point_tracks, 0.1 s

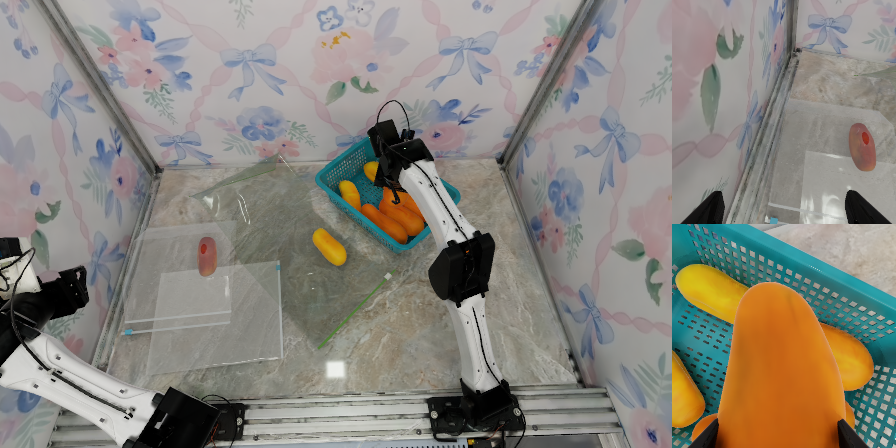R 168 -113 969, 23 5 97, 94 24 -23, 59. L -500 97 658, -22 -38 90, 96 -24 14, 74. Camera 918, -1 -55 -84
0: (396.3, 173.0, 0.853)
1: (384.8, 178.2, 0.978)
2: (414.2, 184.4, 0.960)
10: (21.8, 318.8, 0.551)
11: (85.6, 270.9, 0.665)
12: (30.3, 284.6, 0.652)

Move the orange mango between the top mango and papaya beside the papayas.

0: (405.0, 173.0, 0.836)
1: (398.5, 178.9, 0.962)
2: (424.3, 191.0, 0.937)
10: (21.8, 318.8, 0.551)
11: (85.9, 270.9, 0.665)
12: (30.0, 284.7, 0.652)
